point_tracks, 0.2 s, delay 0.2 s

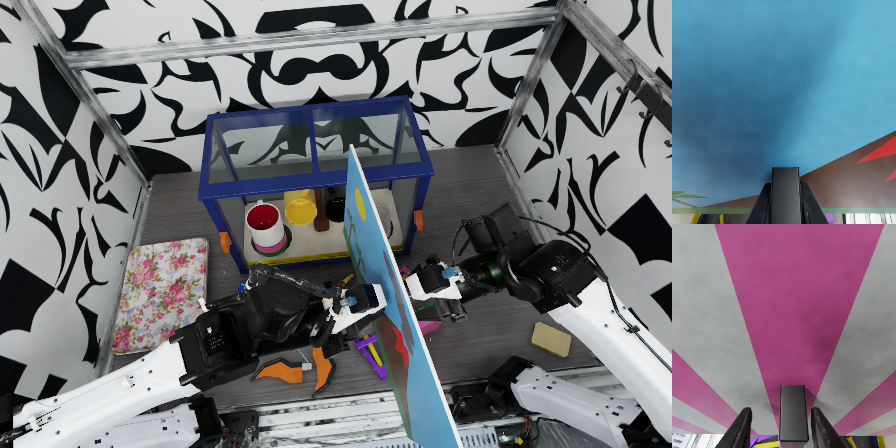R 101 131 587, -87 42 25, -30 -87 40, 40. L 59 138 590, 87 -6 48, 27 88 -39, 14. Camera 889, -3 -56 -83
0: (472.8, 278.2, 0.558)
1: (406.7, 325.3, 0.576)
2: (392.8, 289.2, 0.599)
10: (303.9, 324.9, 0.532)
11: (376.3, 321.1, 0.584)
12: (369.6, 300.4, 0.597)

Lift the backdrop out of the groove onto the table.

0: (468.8, 276.8, 0.558)
1: (401.9, 322.2, 0.579)
2: (389.2, 285.9, 0.603)
10: (303.9, 324.9, 0.532)
11: (374.9, 316.8, 0.586)
12: (371.0, 304.6, 0.594)
